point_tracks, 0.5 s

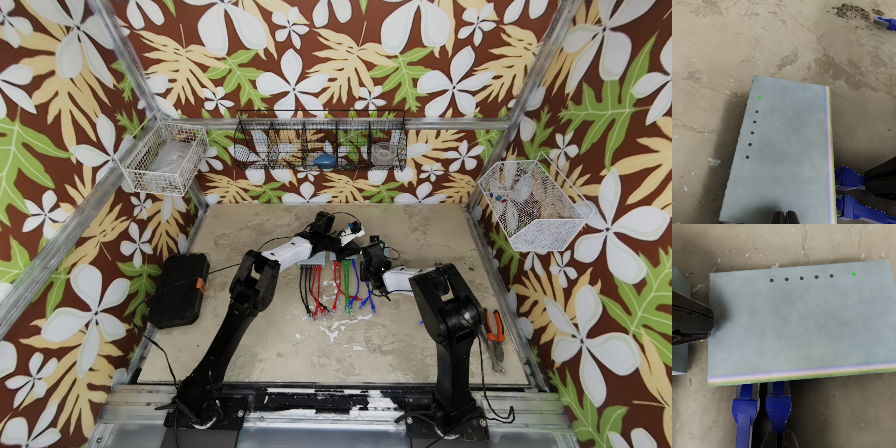R 131 154 1005, 2 1 100, 100 -3 -2, 6. L 87 98 1034, 88 24 41, 16 66 -74, 0. Camera 886, -2 -65 -76
0: (377.1, 273.0, 0.885)
1: (369.2, 267.5, 1.006)
2: (376.5, 267.3, 1.005)
10: (330.7, 243.9, 0.985)
11: (360.5, 253.0, 1.027)
12: (359.3, 249.0, 1.041)

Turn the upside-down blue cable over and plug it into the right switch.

0: (378.5, 274.0, 0.882)
1: (370.3, 268.4, 1.002)
2: (376.0, 268.2, 1.002)
10: (330.0, 245.8, 0.987)
11: (359.3, 255.9, 1.029)
12: (358.1, 252.0, 1.044)
